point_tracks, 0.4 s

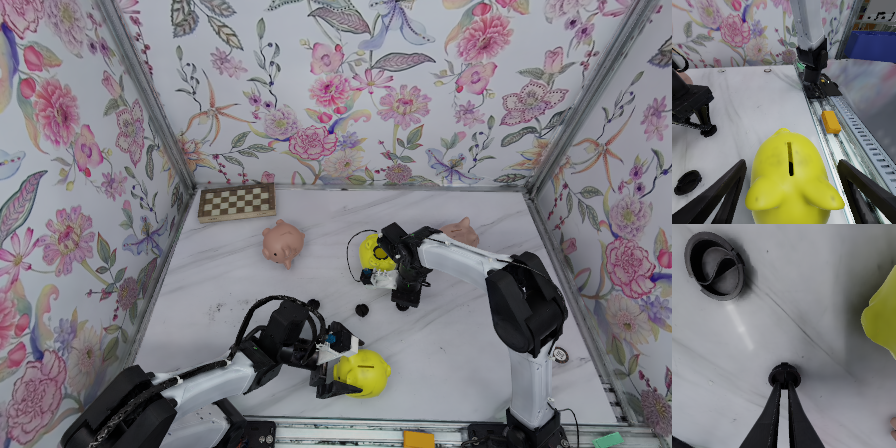R 174 199 942, 2 65 76, 28 -74 62, 8. L 43 295 764, 93 29 22, -9 76 -64, 94. Camera 884, -1 -64 -77
0: (410.0, 276.1, 0.850)
1: (402.8, 305.8, 0.933)
2: (404.6, 296.5, 0.950)
10: (302.1, 353.0, 0.738)
11: (355.3, 394.1, 0.728)
12: (358.1, 339.1, 0.801)

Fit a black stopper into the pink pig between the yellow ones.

0: (409.8, 276.4, 0.851)
1: (402.5, 305.8, 0.935)
2: (404.3, 296.7, 0.951)
10: (306.8, 356.5, 0.747)
11: (359.9, 396.5, 0.737)
12: (361.6, 341.9, 0.810)
